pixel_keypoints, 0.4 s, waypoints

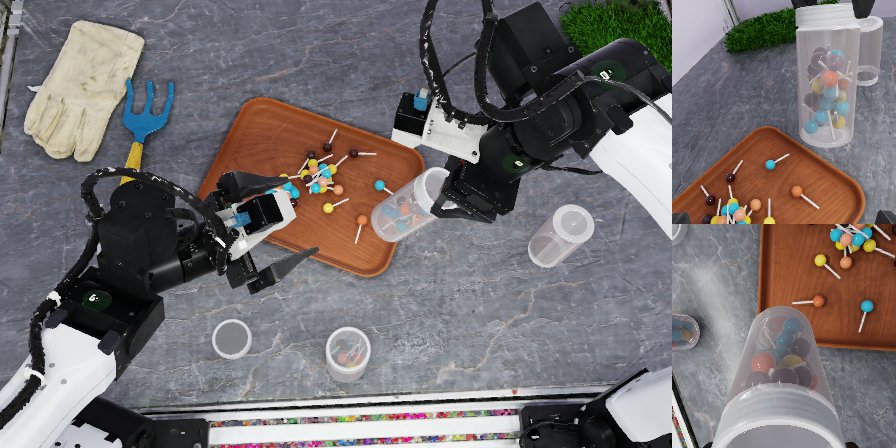R 125 -38 702, -44 33 84, 32 -81 48, 56. L -49 -8 712, 83 -31 46, 39 92 -8, 82. Camera 864, 1 -35 -94

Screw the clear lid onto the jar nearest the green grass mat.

R677379542636471568637431533 L361577507459590546418493566
